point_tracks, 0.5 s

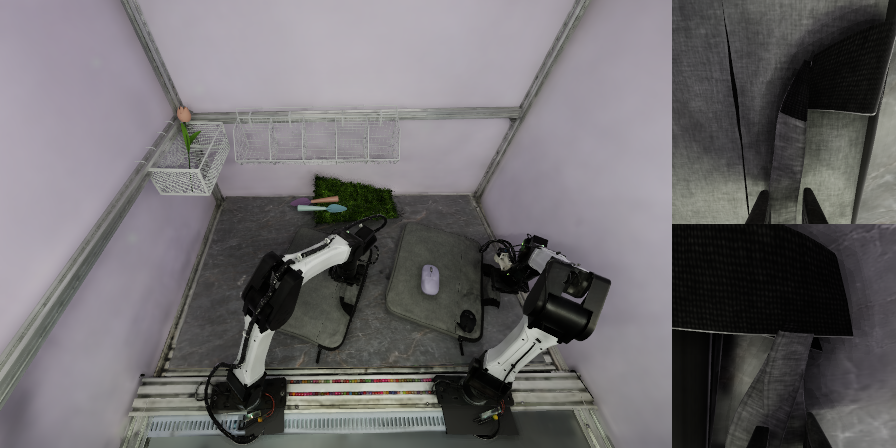R 541 218 924, -2 53 85, 99 16 -7, 17. L 32 190 904, 0 56 83, 94 27 -18, 16. Camera 875, 0 -64 -77
0: (517.0, 275.7, 0.822)
1: (490.6, 287.8, 0.925)
2: (501.9, 289.7, 0.923)
10: (347.1, 265.4, 0.805)
11: (351.0, 283.1, 0.901)
12: (340.6, 279.7, 0.907)

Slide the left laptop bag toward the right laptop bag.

0: (518.4, 274.7, 0.825)
1: (494.0, 286.4, 0.929)
2: (500.0, 287.4, 0.928)
10: (348.0, 265.7, 0.804)
11: (350.2, 283.1, 0.900)
12: (344.5, 281.3, 0.904)
